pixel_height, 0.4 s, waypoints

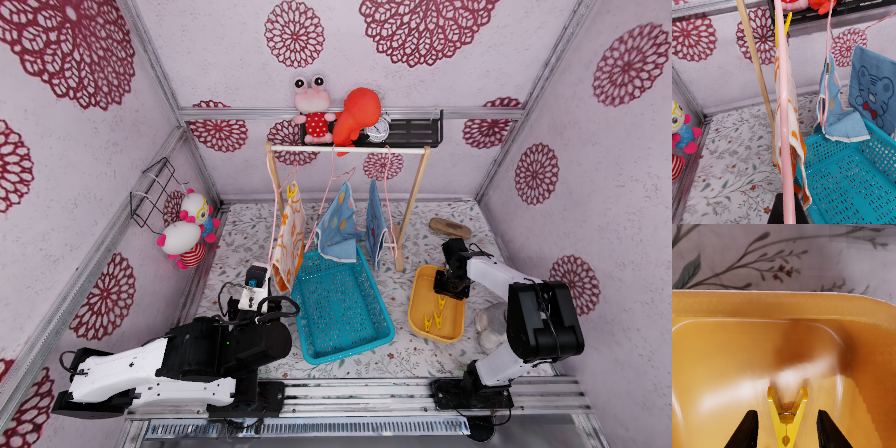R 358 854 420, 6 99 14, 94 -1 -33, 37. L -155 553 294, 8 27 96, 98 15 -13, 3. Camera 896, 0 76 64, 100 0 0

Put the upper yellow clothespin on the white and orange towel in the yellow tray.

R451290105495498499501 L267283344500500500497
